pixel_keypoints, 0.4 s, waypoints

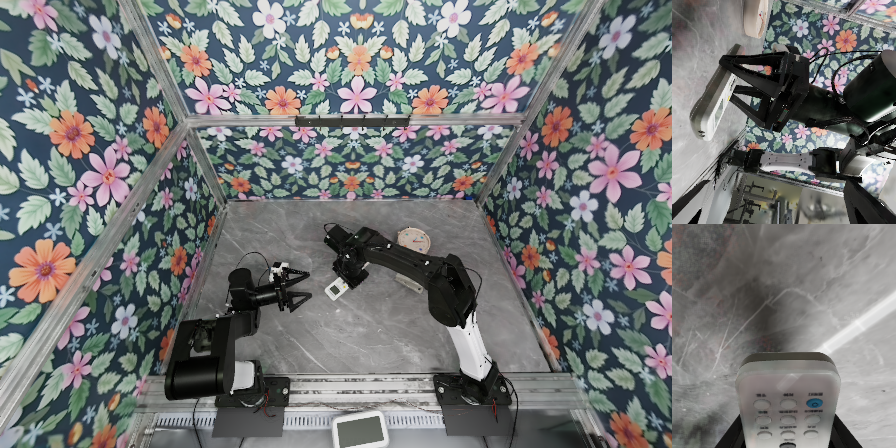R 35 188 911, -13 58 81, 68 64 -35, 49. L -88 183 809, 96 -17 22, -1 -81 -59, 88. Camera 901, 0 -64 -77

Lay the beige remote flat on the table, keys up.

R519569516511590507522604509 L430606500469571497472611503
